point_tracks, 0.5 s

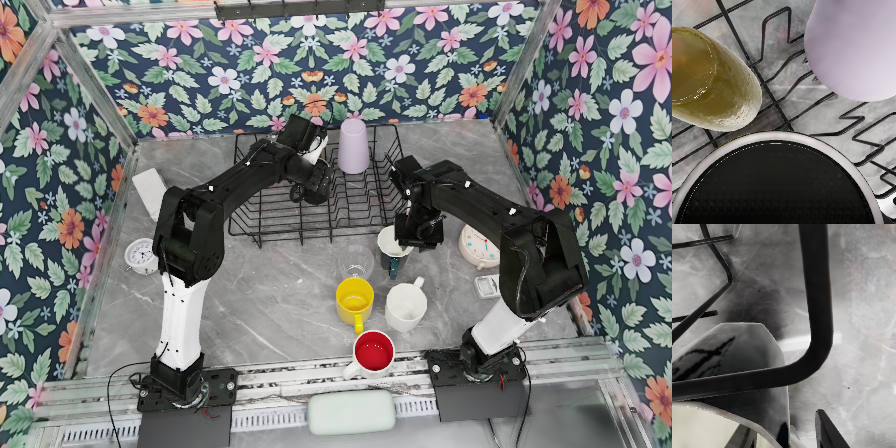R 178 53 896, 1 53 85, 100 8 -6, 37. L -57 -122 994, 26 4 96, 89 38 -26, 82. Camera 885, -2 -53 -85
0: (421.7, 218.8, 0.794)
1: (400.3, 245.8, 0.898)
2: (424.8, 247.8, 0.894)
10: (296.8, 168.4, 0.879)
11: (331.3, 183.6, 0.981)
12: (296.6, 169.8, 1.007)

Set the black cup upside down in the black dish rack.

0: (421.9, 218.9, 0.796)
1: (400.4, 245.7, 0.899)
2: (424.8, 247.7, 0.896)
10: (295.5, 169.9, 0.883)
11: (322.6, 182.6, 0.991)
12: (302.0, 174.3, 1.006)
